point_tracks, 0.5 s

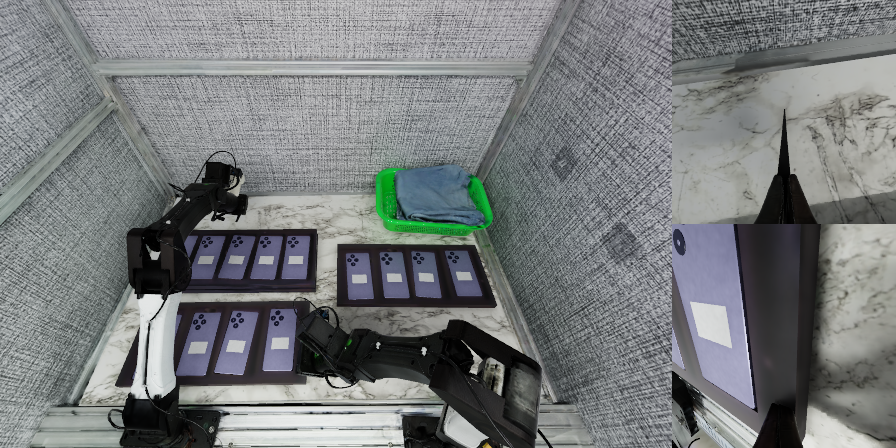R -81 350 712, -54 49 68, 84 35 42, 0. L -330 -59 998, 8 8 99, 99 11 -9, 5. Camera 800, 0 -64 -77
0: (328.6, 356.3, 0.630)
1: (299.7, 363.9, 0.708)
2: (306.8, 365.1, 0.716)
10: (225.5, 201.5, 0.878)
11: (244.9, 207.4, 0.997)
12: (237.9, 206.6, 0.999)

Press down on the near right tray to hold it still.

0: (328.7, 357.3, 0.635)
1: (301.0, 365.6, 0.714)
2: (308.2, 366.8, 0.721)
10: (222.3, 201.0, 0.793)
11: (243.4, 207.4, 0.911)
12: (237.4, 206.8, 0.913)
